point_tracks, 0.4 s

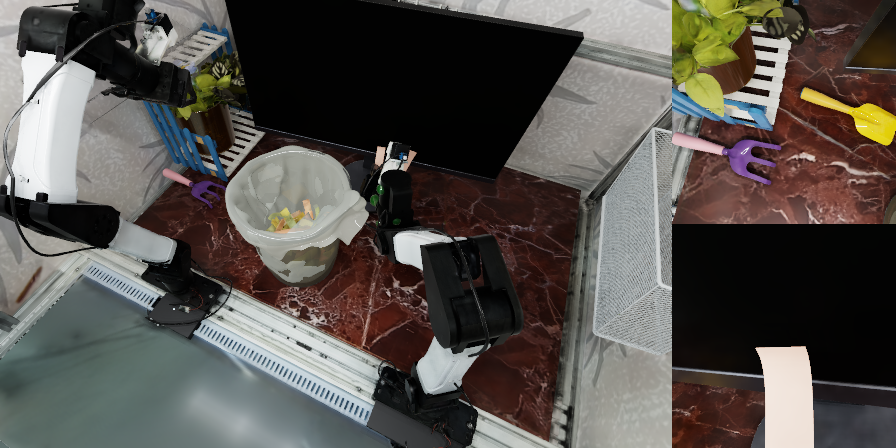R 99 -130 848, -10 -69 72, 96 12 24, 17. L -316 -253 696, 14 -3 99, 97 20 -13, 69. Camera 811, 0 -57 -82
0: (387.8, 202.1, 0.762)
1: (370.5, 168.3, 0.843)
2: (384.9, 170.7, 0.852)
10: (130.7, 70.7, 0.578)
11: (195.3, 98.3, 0.691)
12: (153.6, 91.2, 0.702)

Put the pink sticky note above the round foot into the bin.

0: (399.1, 172.4, 0.640)
1: (370.7, 147.2, 0.732)
2: (380.2, 146.7, 0.737)
10: (130.7, 70.5, 0.578)
11: (195.5, 98.3, 0.691)
12: (153.4, 91.2, 0.702)
